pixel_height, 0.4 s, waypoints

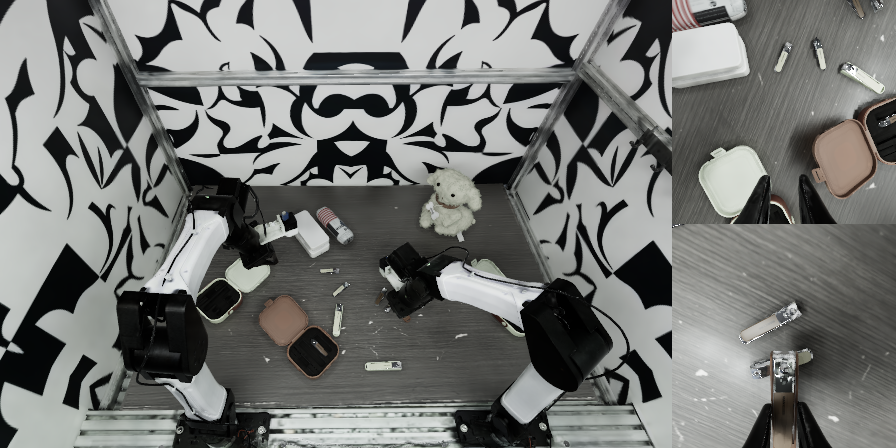R 173 840 400, -12 97 19, 87 1 50, 17. L -153 713 466, 40 90 17, 40 -1 -91, 18. Camera 885, 1 78 63, 100 -1 0

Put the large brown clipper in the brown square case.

R345331061504479501483 L272258171500500500499
